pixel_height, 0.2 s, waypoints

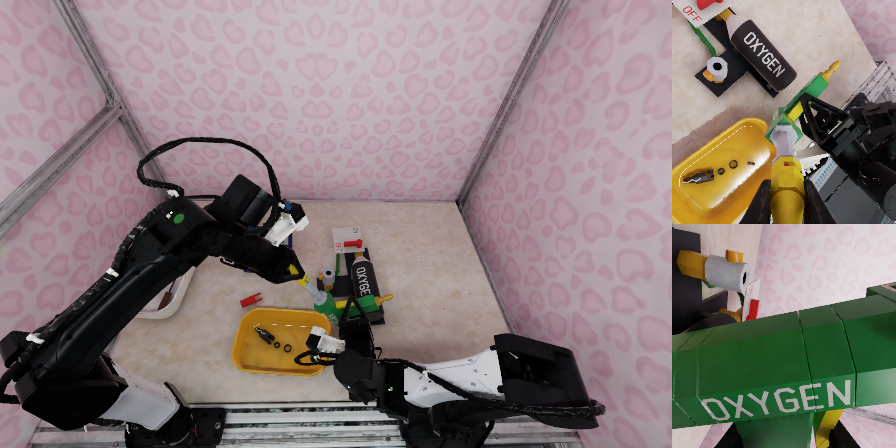R 64 656 317, -5 9 100, -25 -96 7, 45. L -67 507 319, 59 80 14, 69 -41 -59, 22. Camera 828, 2 75 66, 100 -3 0

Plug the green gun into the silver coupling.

R354306176501502501455 L294272322501498500478
